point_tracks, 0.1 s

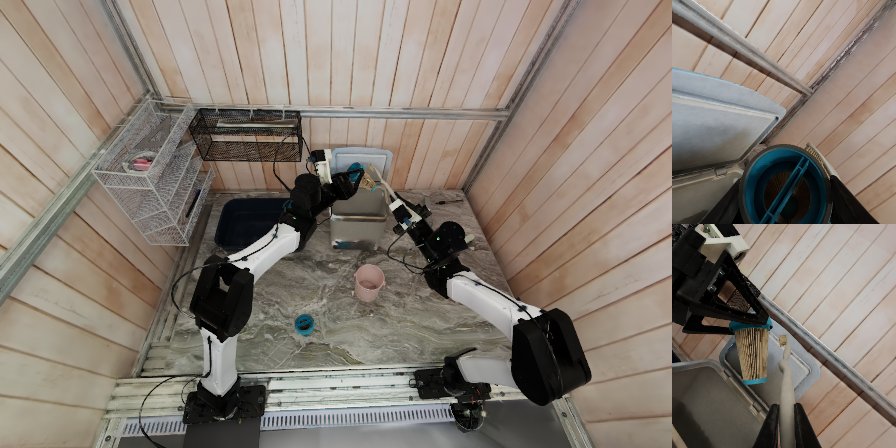R 161 -72 741, -48 -80 35, 75 -59 -31, 9. L 52 -144 781, 70 -60 38, 51 6 -86, 56. Camera 865, 3 -62 -79
0: (421.6, 233.5, 0.699)
1: (391.1, 200.8, 0.745)
2: (399.8, 194.3, 0.737)
10: (323.9, 197.2, 0.735)
11: (362.1, 172.2, 0.748)
12: (346.8, 174.8, 0.813)

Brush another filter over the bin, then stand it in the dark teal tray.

0: (421.1, 233.9, 0.700)
1: (391.6, 200.5, 0.745)
2: (397.6, 196.0, 0.739)
10: (324.3, 197.1, 0.734)
11: (358.0, 172.6, 0.764)
12: (350.9, 173.8, 0.794)
